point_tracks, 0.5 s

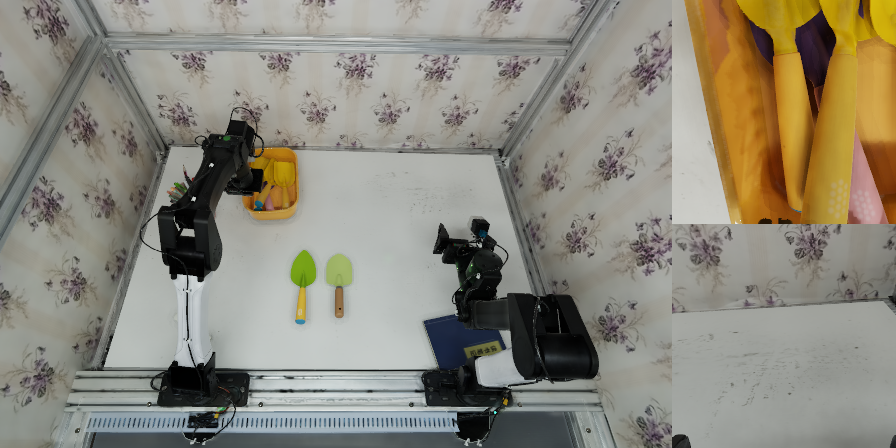R 320 15 941, 4 -75 66, 100 8 3, 89. L -248 -89 1033, -3 32 95, 100 5 1, 2. Camera 940, 2 -51 -86
0: (469.0, 268.4, 0.862)
1: (438.9, 228.3, 0.939)
2: (480.3, 231.7, 0.943)
10: (239.1, 173.4, 0.919)
11: (252.6, 192.9, 1.033)
12: (244.9, 192.5, 1.032)

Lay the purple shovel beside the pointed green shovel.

0: (469.0, 268.4, 0.862)
1: (438.9, 228.2, 0.939)
2: (480.3, 231.7, 0.943)
10: (253.5, 180.2, 0.949)
11: (264.1, 198.3, 1.063)
12: (256.6, 199.0, 1.061)
